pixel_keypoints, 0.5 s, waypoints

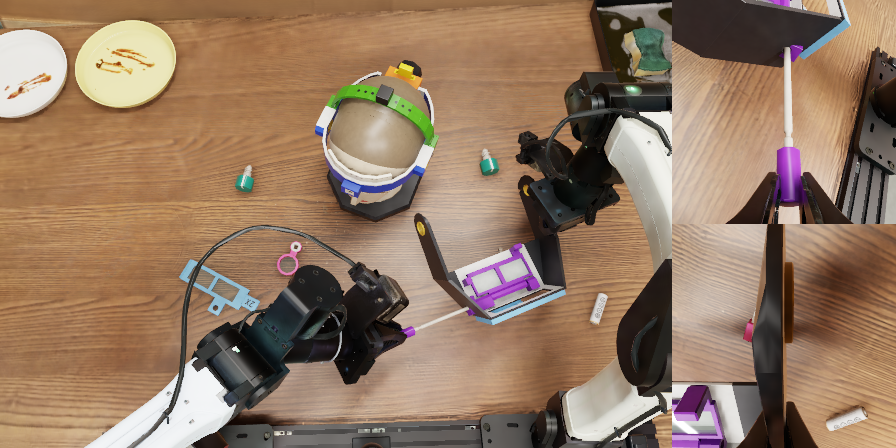R 302 2 804, -6 49 87, 92 -31 24, 5. L 77 145 742, 83 7 56, 39 64 -66, 11. Camera 888, -3 -33 -94

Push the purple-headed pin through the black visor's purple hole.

R747432500705505501716499499 L494663506573667509565649499
